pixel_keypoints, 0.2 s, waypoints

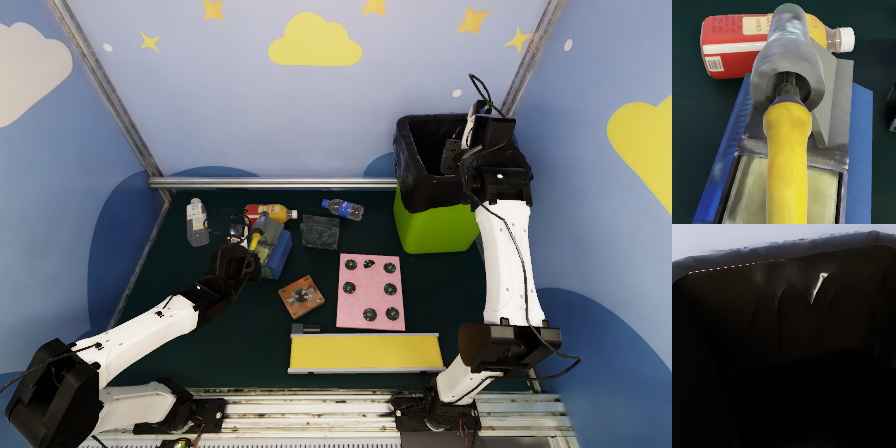R 288 -166 715, 15 -43 89, 99 14 -11, 51. L -236 83 848, 4 -35 94, 100 5 -2, 14. Camera 879, 1 -64 -77

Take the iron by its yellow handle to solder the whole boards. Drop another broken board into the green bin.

R639433463608404467643410466 L399578500417546500410545500
